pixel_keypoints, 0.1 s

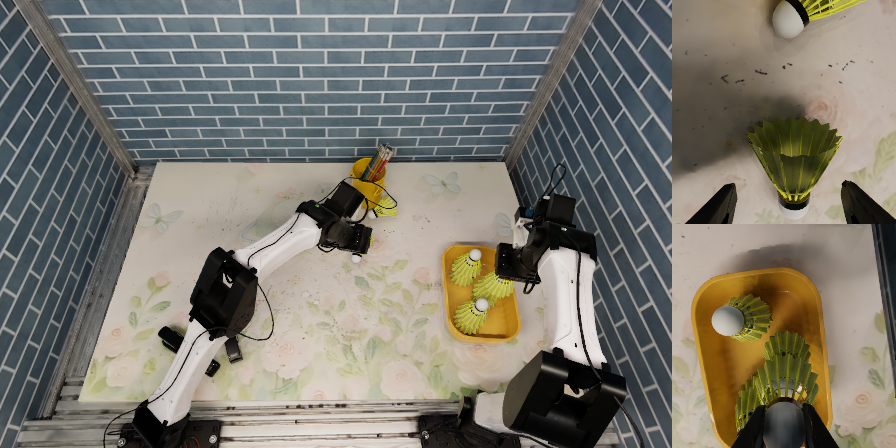R 367 98 848, 5 27 96, 98 15 -9, 25. L 46 48 1028, 35 25 90, 91 13 -39, 70. Camera 926, 1 -57 -82

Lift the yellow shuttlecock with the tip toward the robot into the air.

R690562532658568529677572530 L507518530537538528508530525
